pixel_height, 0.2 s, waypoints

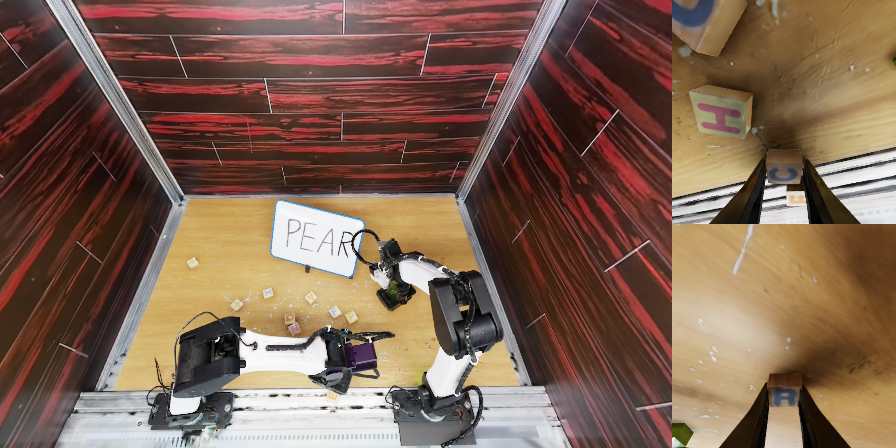R 177 893 378, 1 100 -1, 84 0 54, 28. L -11 893 164, -1 100 0, 93 1 -36, 34. Camera 908, 0 79 61, 100 0 0

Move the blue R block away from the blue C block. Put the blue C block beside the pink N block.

R392303018500500500486 L331380015500500500480
